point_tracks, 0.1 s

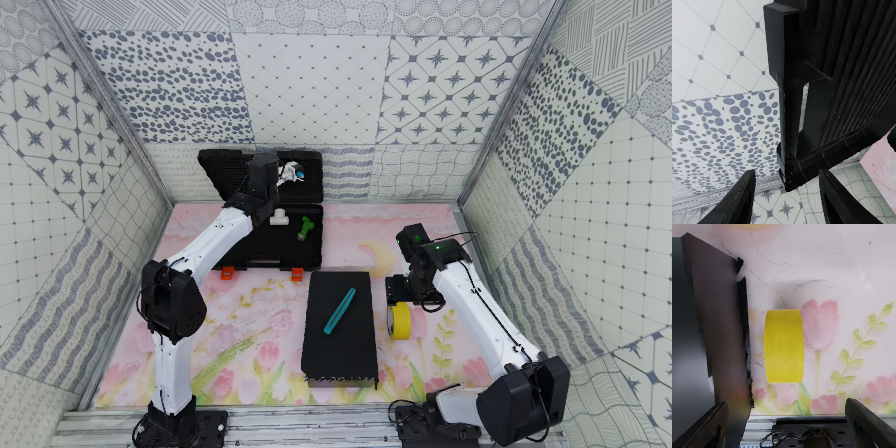R 181 191 768, -3 54 84, 100 0 3, 79. L -224 -170 872, -33 -58 74, -1 79 62, 45. Camera 894, 2 -63 -78
0: (420.1, 282.0, 0.667)
1: (388.2, 300.0, 0.767)
2: (427.3, 299.8, 0.770)
10: (264.2, 185.1, 0.783)
11: (259.3, 174.7, 0.892)
12: (256.0, 154.0, 0.852)

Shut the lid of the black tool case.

0: (420.1, 281.9, 0.667)
1: (388.1, 300.0, 0.767)
2: (427.5, 299.7, 0.770)
10: (266.0, 182.1, 0.796)
11: (259.3, 172.6, 0.904)
12: (256.2, 151.8, 0.863)
